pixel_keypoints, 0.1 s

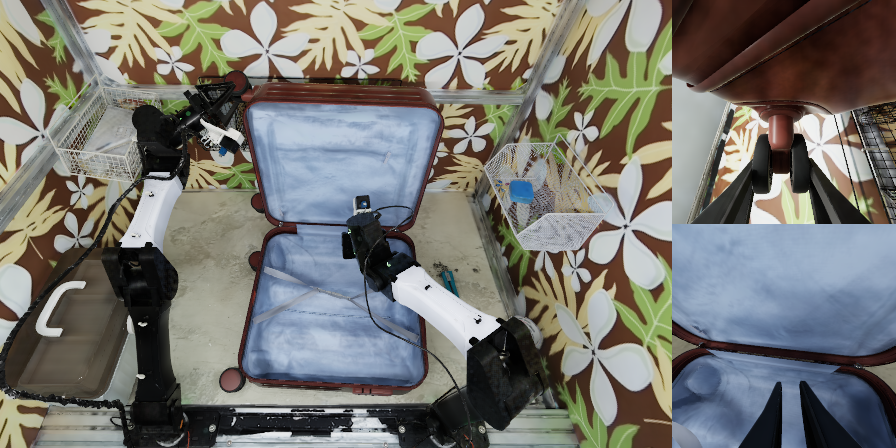R 55 18 860, -12 -35 93, 99 -8 9, 17. L -231 -295 758, 80 -60 8, 0 13 99, 46. Camera 899, 1 -62 -79

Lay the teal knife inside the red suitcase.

R543566491519546495540542499 L354351506402315501394295512
